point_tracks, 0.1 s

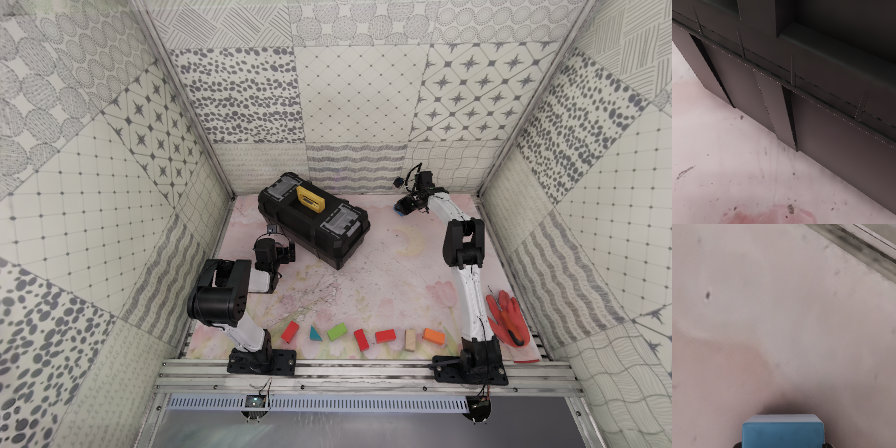R 279 -77 1148, -34 10 93, 81 -47 35, 28. L -218 77 990, -3 -41 91, 100 0 3, 93. Camera 895, -2 -61 -79
0: (416.9, 201.5, 1.036)
1: (395.6, 209.0, 1.139)
2: (403.5, 204.1, 1.156)
10: (272.2, 261.4, 0.880)
11: (293.4, 244.2, 0.992)
12: (263.3, 244.4, 0.988)

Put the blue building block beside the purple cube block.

0: (424.0, 189.7, 0.965)
1: (401.8, 198.4, 1.071)
2: (408.3, 194.5, 1.083)
10: (272.2, 261.4, 0.880)
11: (293.4, 244.2, 0.992)
12: (263.3, 244.3, 0.988)
